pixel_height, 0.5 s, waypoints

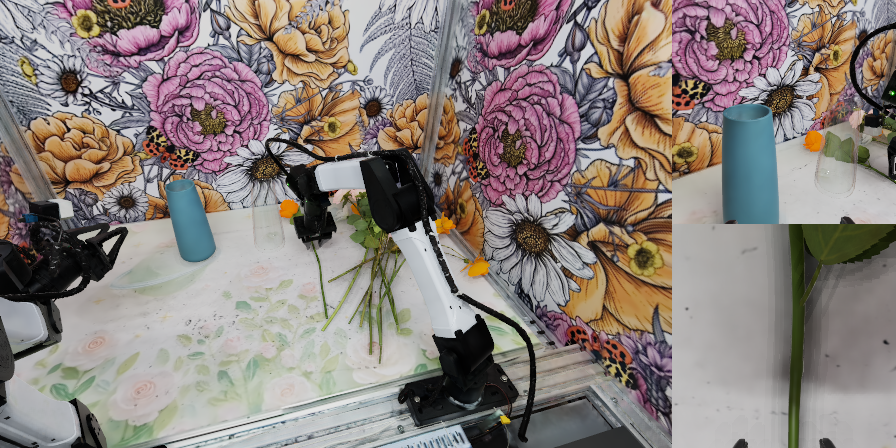R -60 595 759, -8 97 24, 95 1 30, 32. L -424 389 534, 36 -7 93, 93 -3 -36, 45. Camera 633, 0 57 82, 100 0 0

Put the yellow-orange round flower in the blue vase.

R315250014499501499499 L111231244500500500499
